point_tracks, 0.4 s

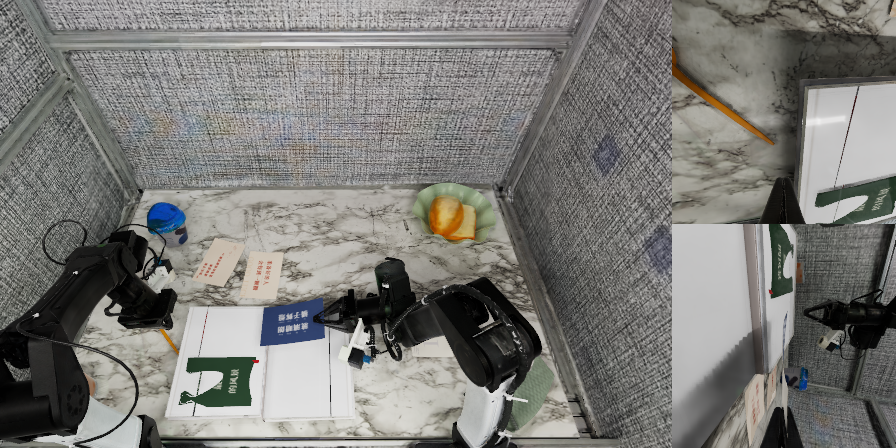R -35 206 852, -97 18 14, -23 -62 -75, 1. L -364 217 848, 18 63 76, 98 -14 -12, 0. Camera 888, 0 -64 -77
0: (374.1, 310.4, 0.835)
1: (320.9, 320.9, 0.860)
2: (318.4, 316.6, 0.844)
10: (136.4, 297.2, 0.757)
11: (172.0, 323.8, 0.847)
12: (163.4, 324.8, 0.849)

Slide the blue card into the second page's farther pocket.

0: (373.3, 314.2, 0.838)
1: (320.2, 323.5, 0.864)
2: (317.9, 319.6, 0.849)
10: (123.3, 311.2, 0.799)
11: (172.7, 331.6, 0.875)
12: (166.4, 333.7, 0.883)
